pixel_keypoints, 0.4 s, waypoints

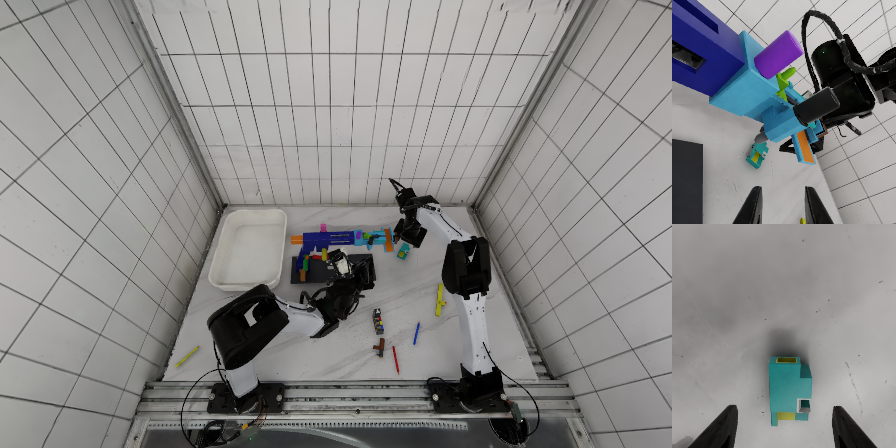R 269 67 1032, 8 50 86, 85 42 -33, 57. L 95 117 838, 48 -60 64, 61 -29 -74, 22. Camera 893, 0 -65 -76

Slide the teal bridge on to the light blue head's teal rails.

R574505506559522506581536501 L513601500534555504527559496
